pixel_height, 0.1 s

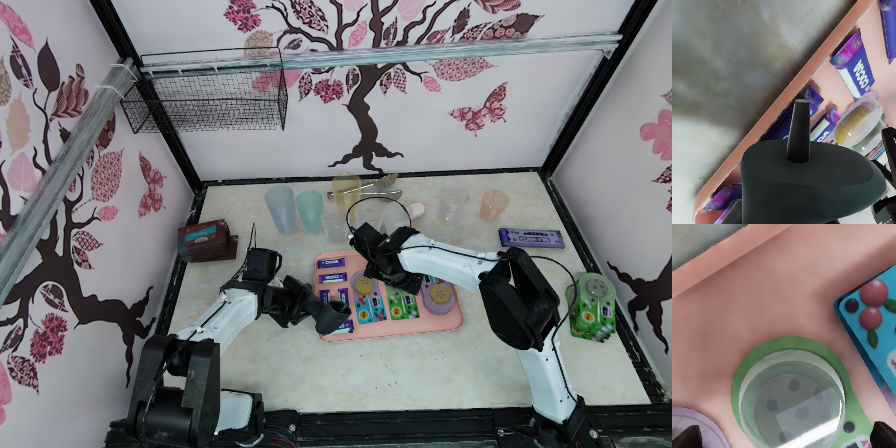R 110 842 466, 16 93 33, 90 0 -43, 89. L -104 820 383, 57 78 26, 47 -57 68, 33. Camera 886, -4 79 61, 100 5 0

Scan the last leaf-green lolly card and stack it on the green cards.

R396278024499500499501 L311304066500500500467
